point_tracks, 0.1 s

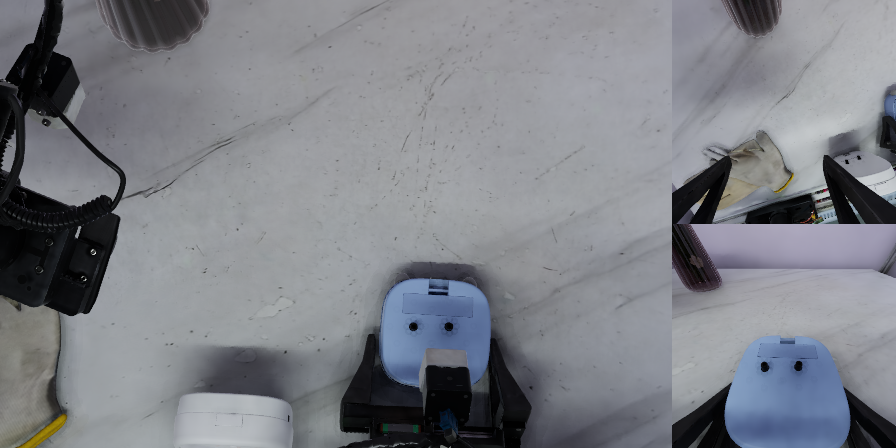R 80 108 727, 4 -84 54, 100 4 -2, 94. L -206 -2 614, 10 -6 99, 93 37 -7, 94. Camera 753, 0 -19 -98
0: (434.8, 498.6, 0.663)
1: (363.6, 350.7, 0.728)
2: (500.3, 356.2, 0.726)
10: (-46.8, 233.1, 0.495)
11: (117.3, 251.7, 0.610)
12: (-27.9, 192.1, 0.618)

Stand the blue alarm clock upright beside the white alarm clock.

0: (434.8, 499.4, 0.661)
1: (363.2, 350.3, 0.725)
2: (500.9, 356.3, 0.724)
10: (-47.1, 241.8, 0.495)
11: (117.9, 259.2, 0.610)
12: (-28.5, 199.1, 0.618)
